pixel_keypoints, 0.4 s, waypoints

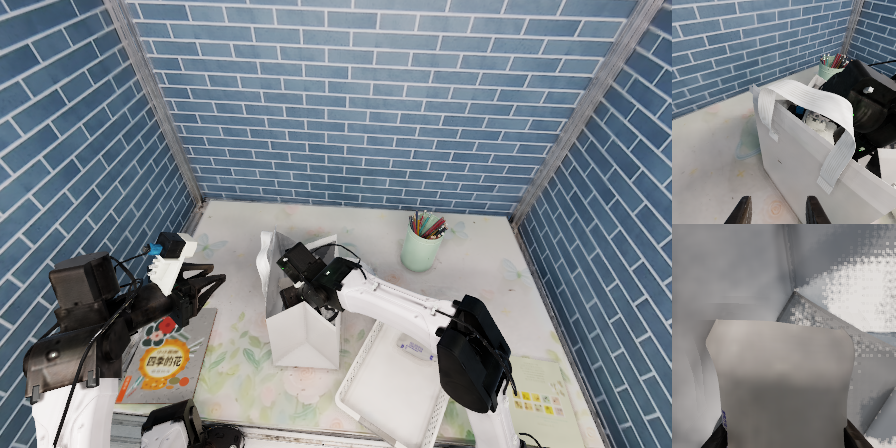R -87 187 768, -33 34 88, 86 -27 43, 60. L -225 93 569, 60 -28 75, 77 47 -44, 33. Camera 816, 1 -68 -73

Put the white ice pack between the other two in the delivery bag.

R478614536455641527481623523 L308623500387589498368563502
